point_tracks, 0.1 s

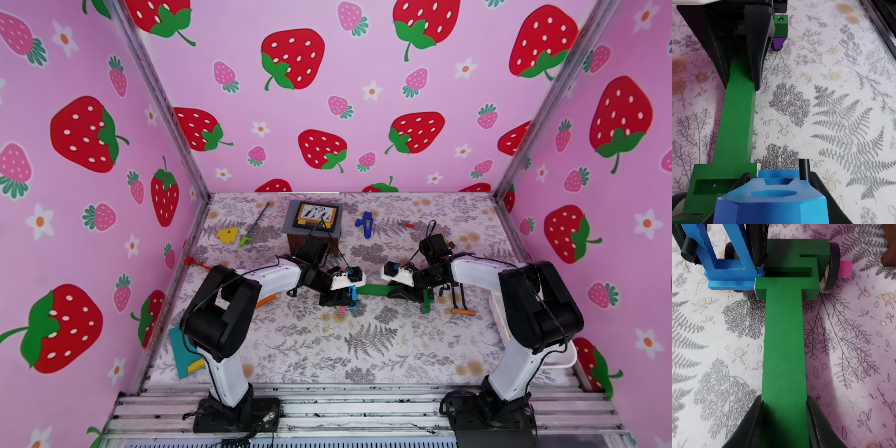R 164 199 922, -70 40 59, 9 -77 63, 28. L 46 208 883, 77 47 44, -10 77 -63, 39. Camera 885, -1 -64 -77
0: (426.4, 278.9, 0.852)
1: (391.4, 298.3, 0.907)
2: (390.9, 283.7, 0.937)
10: (318.9, 280.7, 0.830)
11: (351.4, 306.6, 0.864)
12: (352.9, 287.6, 0.901)

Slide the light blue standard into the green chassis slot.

0: (425.9, 278.7, 0.852)
1: (390.8, 293.7, 0.916)
2: (390.6, 287.6, 0.929)
10: (318.9, 279.9, 0.831)
11: (352.0, 298.9, 0.879)
12: (352.4, 292.5, 0.891)
